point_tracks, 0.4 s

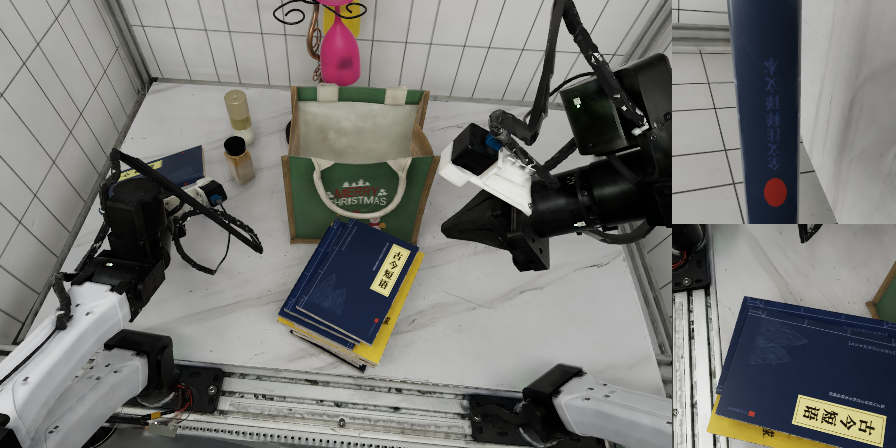R 130 6 473, -73 22 65, 25 -80 55, 0. L -308 -58 741, -26 -55 79, 22 77 61, 10. Camera 742, 1 -55 -84
0: (572.0, 201.5, 0.395)
1: (452.9, 236.5, 0.468)
2: (454.7, 221.9, 0.479)
10: (152.1, 229.8, 0.647)
11: (161.3, 197.6, 0.751)
12: (153.1, 183.5, 0.732)

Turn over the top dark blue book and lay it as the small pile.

0: (569.5, 188.2, 0.396)
1: (458.0, 224.7, 0.481)
2: (461.6, 211.0, 0.491)
10: (155.0, 244.4, 0.675)
11: (157.6, 219.6, 0.781)
12: (153.4, 210.0, 0.772)
